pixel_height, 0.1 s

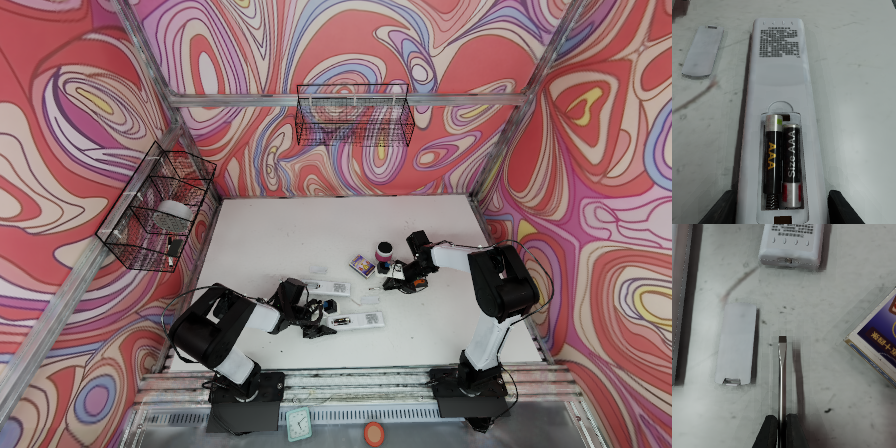R 166 861 433, -65 76 -7, -5 4 100, 4. L -19 875 314, 81 59 4, 7 -2 -100, 50. Camera 891, -1 77 64, 100 1 0

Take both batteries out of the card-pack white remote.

R386284028503500502496 L332323016500500500459
